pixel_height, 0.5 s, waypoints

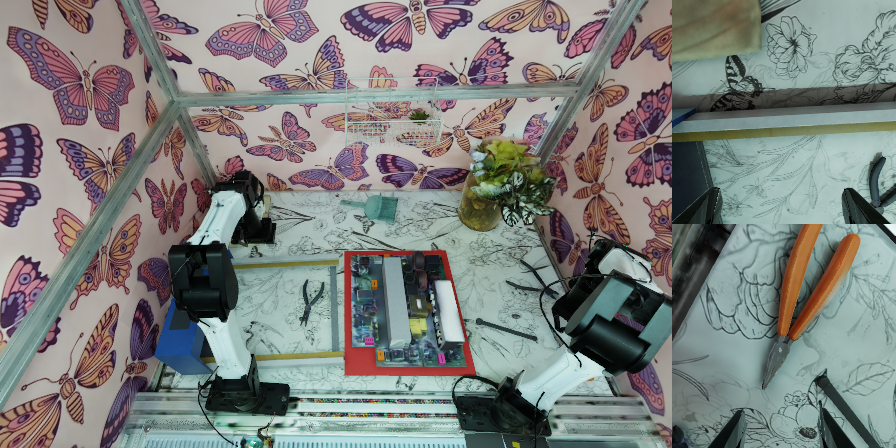R 558 812 322, 0 98 -19, -84 -10 -53, 47. L -253 753 552, 0 99 13, 100 0 -2, 74. Camera 885, -3 77 63, 100 4 0

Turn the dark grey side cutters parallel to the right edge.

R546298071518472515496 L259243132
